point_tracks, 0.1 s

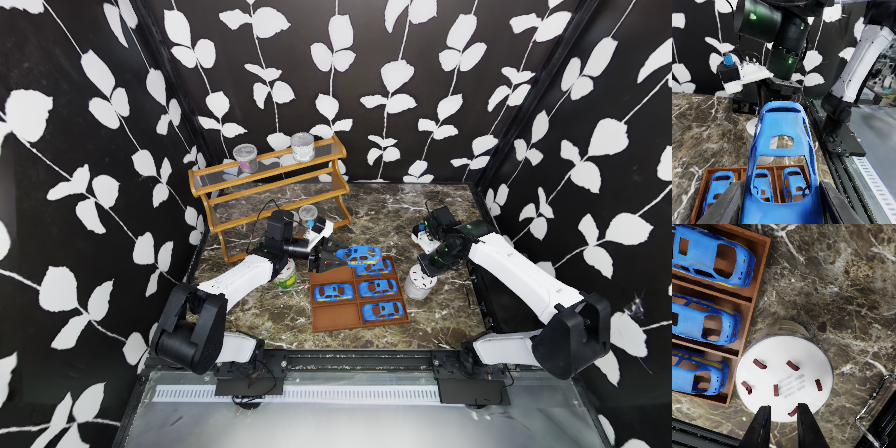R 273 134 817, -8 45 89, 92 -31 24, 19. L 20 83 739, 99 14 3, -8 69 -72, 50. Camera 873, 1 -61 -79
0: (445.0, 255.2, 0.710)
1: (421.8, 271.3, 0.812)
2: (432.8, 266.8, 0.821)
10: (299.2, 248.7, 0.736)
11: (342.6, 265.2, 0.714)
12: (344.1, 245.3, 0.764)

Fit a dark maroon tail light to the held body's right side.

0: (441.7, 253.2, 0.718)
1: (421.9, 274.3, 0.813)
2: (432.8, 269.5, 0.823)
10: (299.2, 248.7, 0.736)
11: (343.0, 258.8, 0.729)
12: (343.6, 251.1, 0.749)
